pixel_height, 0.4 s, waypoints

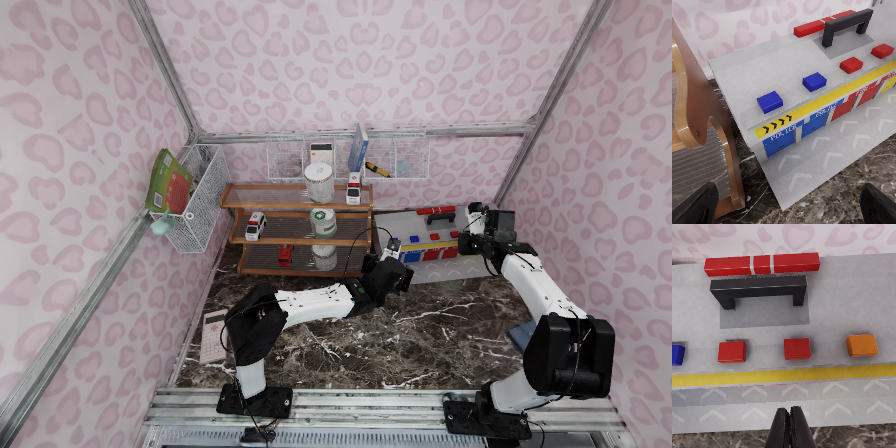R 367 702 552, -5 68 73, 100 1 5, 0. L 131 719 481, 37 44 81, 90 3 -43, 88. Camera 898, -4 74 67, 100 5 0

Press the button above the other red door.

R463232195479499497500 L373268171503497498501
